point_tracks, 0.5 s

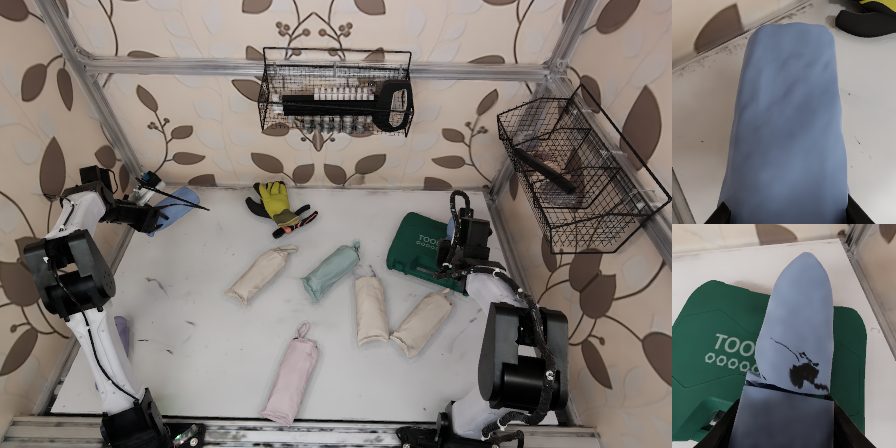R 299 68 957, 12 -12 99, 98 14 -11, 54. L -486 -19 1038, 37 10 93, 83 42 -37, 51. Camera 885, 0 -64 -77
0: (463.6, 260.8, 0.838)
1: (438.9, 248.5, 0.960)
2: (468.6, 252.8, 0.953)
10: (120.9, 211.3, 0.927)
11: (168.3, 222.4, 1.024)
12: (151.5, 211.7, 1.051)

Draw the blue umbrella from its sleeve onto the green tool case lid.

0: (464.4, 262.6, 0.869)
1: (454.3, 247.0, 0.986)
2: (468.6, 250.6, 0.979)
10: (124.0, 220.3, 0.971)
11: (166.2, 228.4, 1.077)
12: (149.4, 221.0, 1.095)
